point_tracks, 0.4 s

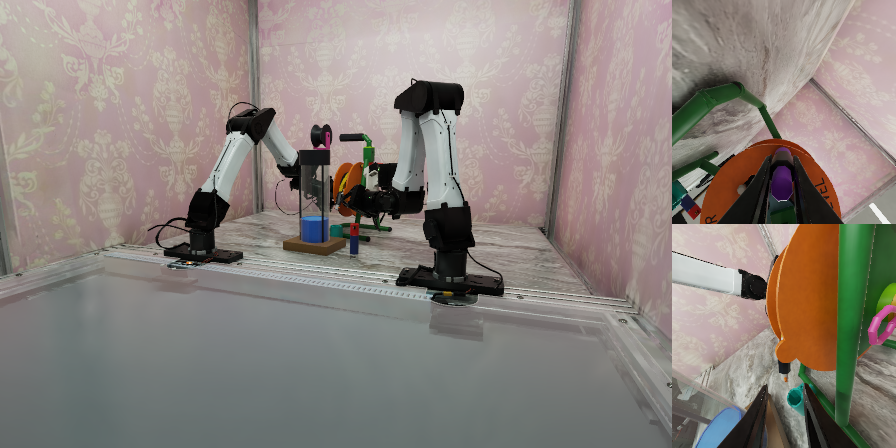R 37 -64 1141, -60 -4 80, 74 36 57, 35. L 35 -83 1354, 93 37 -6, 35 -81 48, 22. Camera 273, 0 -98 -19
0: (376.8, 201.8, 1.046)
1: (341.7, 198.5, 1.126)
2: (355.1, 205.8, 1.157)
10: (314.1, 187.3, 1.362)
11: (348.1, 195.3, 1.364)
12: (344.1, 204.6, 1.344)

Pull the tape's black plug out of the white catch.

0: (376.6, 202.0, 1.045)
1: (341.7, 198.7, 1.126)
2: (355.0, 205.9, 1.156)
10: (313.9, 186.8, 1.362)
11: (347.0, 196.8, 1.359)
12: (345.1, 201.3, 1.350)
